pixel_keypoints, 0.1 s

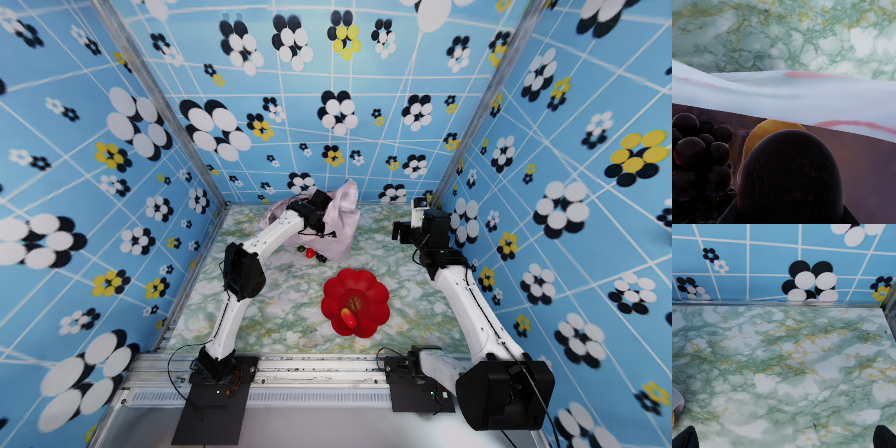R 253 3 703, -1 -35 94, 100 -1 0, 92. L -5 49 836, 49 40 77, 86 -10 -50, 48. Camera 799, 0 -64 -77

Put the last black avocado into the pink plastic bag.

R585523500 L485505524503521533498522507
